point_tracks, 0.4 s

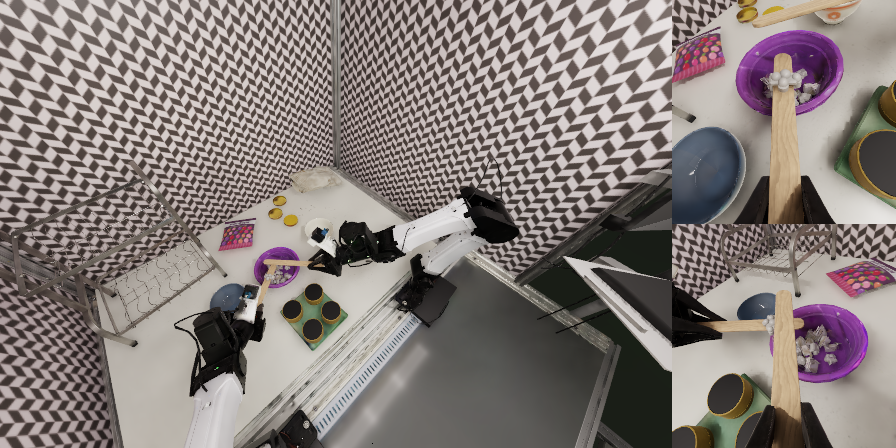R -74 125 697, -90 30 32, 8 -61 79, 19. L -232 243 654, 4 -24 97, 97 23 2, 19. Camera 765, 0 -64 -77
0: (347.4, 254.2, 0.658)
1: (311.2, 268.9, 0.682)
2: (313.3, 259.4, 0.713)
10: (237.6, 336.9, 0.537)
11: (263.2, 308.6, 0.654)
12: (250.1, 305.6, 0.653)

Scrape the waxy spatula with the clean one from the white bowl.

0: (342.2, 257.5, 0.652)
1: (306.3, 272.5, 0.675)
2: (307.0, 267.6, 0.691)
10: (248.1, 315.9, 0.532)
11: (268.3, 295.6, 0.651)
12: (261.4, 295.6, 0.652)
